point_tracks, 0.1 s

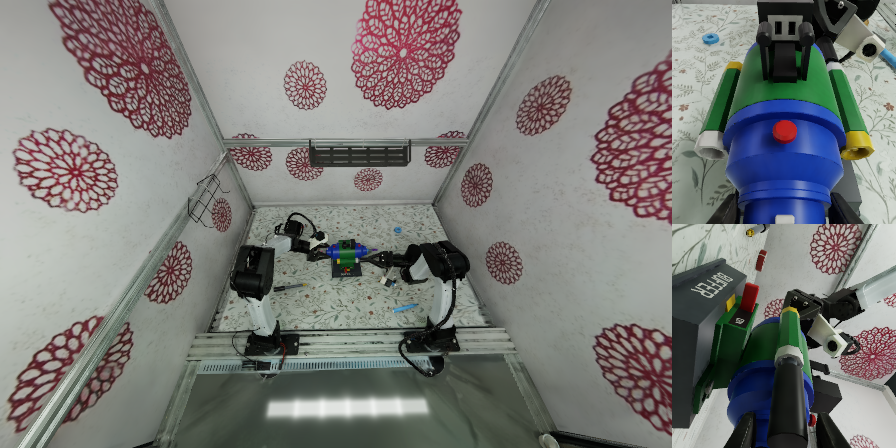R 155 159 879, -100 -5 4, -2 -35 -94, 34. L -40 127 900, 91 24 35, 5 76 -65, 51. Camera 878, 0 -65 -76
0: (397.5, 260.8, 0.875)
1: (369.7, 260.4, 0.905)
2: (371.4, 258.2, 0.854)
10: (302.0, 246.4, 0.858)
11: (327.5, 258.4, 0.877)
12: (327.1, 245.1, 0.923)

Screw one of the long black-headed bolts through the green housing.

0: (397.5, 261.1, 0.875)
1: (369.7, 260.6, 0.905)
2: (371.4, 258.5, 0.854)
10: (302.0, 246.4, 0.858)
11: (327.4, 254.4, 0.890)
12: (327.2, 248.8, 0.910)
